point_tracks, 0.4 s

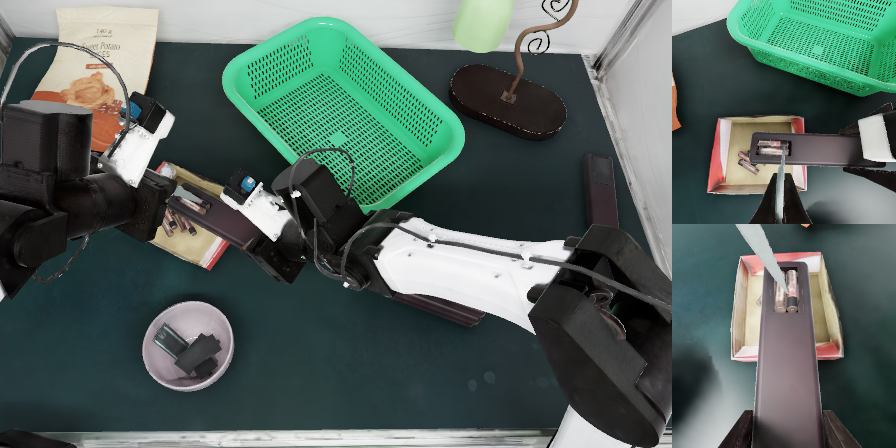R -109 20 718, -66 0 75, 49 -76 43, 47. L -211 -46 627, 31 -21 93, 88 44 -20, 4. Camera 728, 5 -47 -88
0: (312.0, 239.9, 0.628)
1: (246.3, 256.2, 0.704)
2: (272.4, 220.3, 0.732)
10: (92.4, 203.6, 0.516)
11: (173.6, 190.8, 0.624)
12: (158.2, 182.8, 0.629)

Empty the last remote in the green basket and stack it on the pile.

0: (312.0, 239.9, 0.628)
1: (255.6, 243.4, 0.714)
2: (263.5, 232.5, 0.722)
10: (100.4, 211.9, 0.532)
11: (177.1, 197.8, 0.641)
12: (164.4, 191.0, 0.645)
